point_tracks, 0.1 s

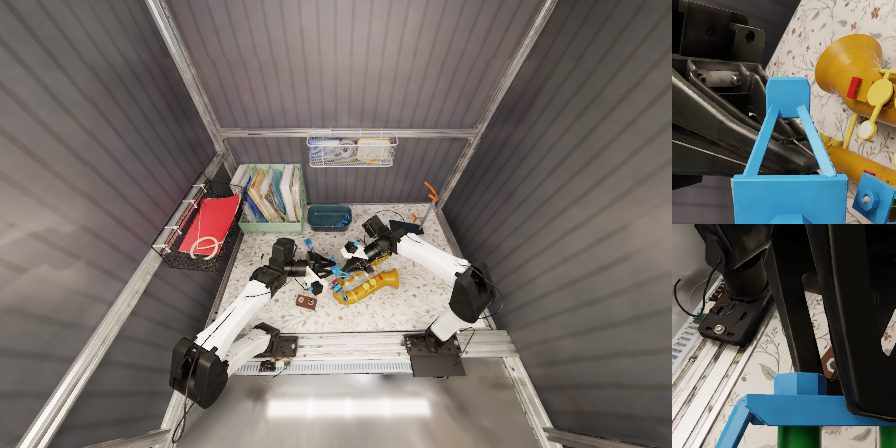R 33 168 720, -81 58 9, -38 -63 67, 0. L -19 158 717, 93 7 35, -21 90 38, 31. Camera 897, -1 -63 -77
0: (372.8, 251.7, 0.710)
1: (346.4, 272.9, 0.713)
2: (344.1, 268.5, 0.727)
10: (297.0, 268.5, 0.674)
11: (329.2, 273.9, 0.726)
12: (332.1, 262.2, 0.707)

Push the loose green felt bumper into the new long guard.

0: (370.4, 250.9, 0.702)
1: (343.6, 272.1, 0.708)
2: (341.4, 267.6, 0.721)
10: (296.9, 268.5, 0.674)
11: (330.0, 270.3, 0.720)
12: (331.1, 265.7, 0.713)
